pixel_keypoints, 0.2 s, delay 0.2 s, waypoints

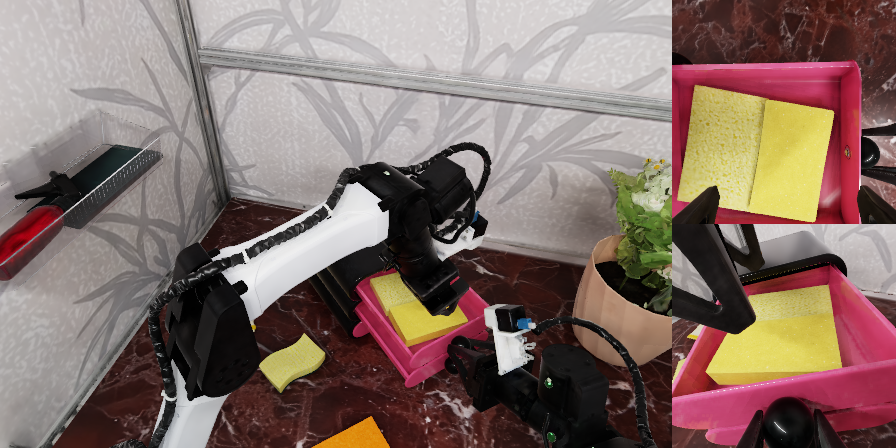R 199 197 699, -49 -31 81, 87 -15 47, 30. L 147 101 701, 35 56 75, 49 58 -66, 86. Camera 760, 0 -75 -66

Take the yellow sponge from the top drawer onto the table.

R689758500621689511630684490 L569564563607660539578596541
